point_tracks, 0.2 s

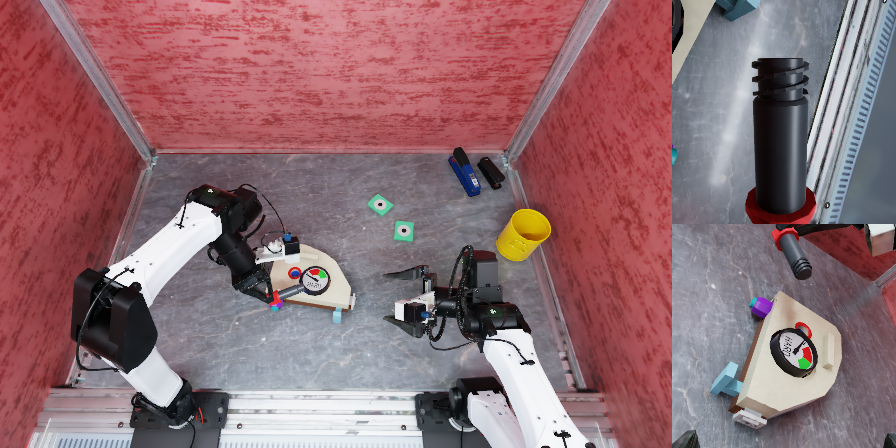R 110 149 772, -90 -1 43, 0 -100 -4, 80. L -142 150 794, 43 78 45, 27 37 -89, 9. Camera 924, -1 -52 -85
0: (451.3, 303.4, 0.721)
1: (390.3, 321.7, 0.774)
2: (390.3, 272.9, 0.770)
10: (236.5, 253.2, 0.740)
11: (268.9, 299.8, 0.781)
12: (267.4, 292.2, 0.807)

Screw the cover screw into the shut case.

0: (451.3, 303.4, 0.721)
1: (390.3, 321.6, 0.774)
2: (390.3, 273.0, 0.770)
10: (232.9, 247.1, 0.728)
11: (271.3, 290.5, 0.771)
12: (269.7, 286.1, 0.789)
